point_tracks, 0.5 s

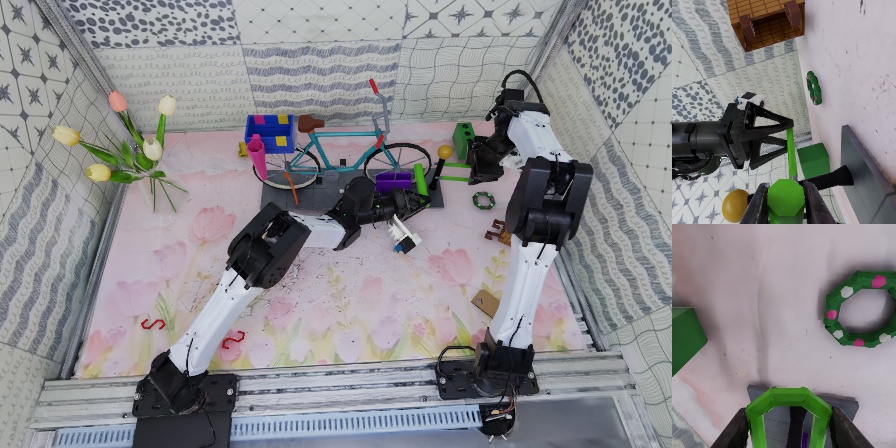R 351 -135 991, -14 32 94, -3 94 -33, 48. L 215 -53 943, 97 -17 19, -13 31 94, 20. Camera 858, -1 -51 -86
0: (496.3, 148.3, 0.879)
1: (470.5, 160.2, 1.003)
2: (472.9, 183.9, 0.980)
10: (377.4, 210.5, 0.920)
11: (420.7, 205.3, 0.962)
12: (426.3, 199.4, 0.924)

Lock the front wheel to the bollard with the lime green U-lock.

0: (496.3, 148.3, 0.879)
1: (471.2, 167.7, 0.995)
2: (472.1, 176.0, 0.987)
10: (376.4, 210.7, 0.923)
11: (420.6, 204.0, 0.957)
12: (423.5, 201.0, 0.939)
